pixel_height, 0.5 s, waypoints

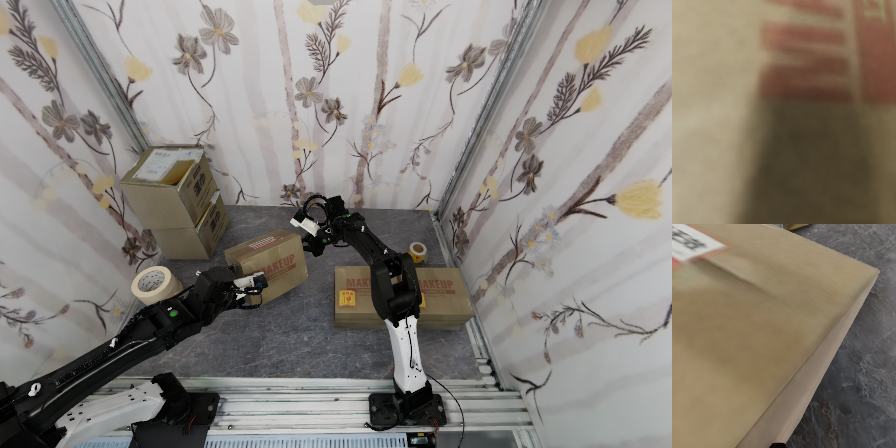R -100 727 542, -83 57 1, 20 28 94, 0. L -264 691 399, 6 58 82, 27 78 -57, 64. Camera 883, 2 75 67, 100 -3 0

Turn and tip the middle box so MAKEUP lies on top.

R293252180480508499500 L242271217481520483501
